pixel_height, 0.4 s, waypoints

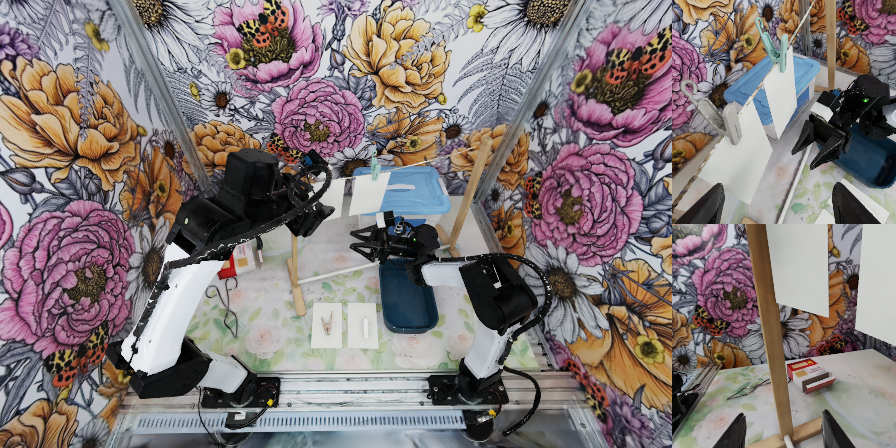R 53 637 484, -99 -12 7, 6 10 99, 45. L -36 415 419, 61 46 64, 64 19 -74, 68. Camera 882, 0 76 65, 100 0 0

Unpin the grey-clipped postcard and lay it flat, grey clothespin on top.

R357229290514497506501 L316184487512494500501
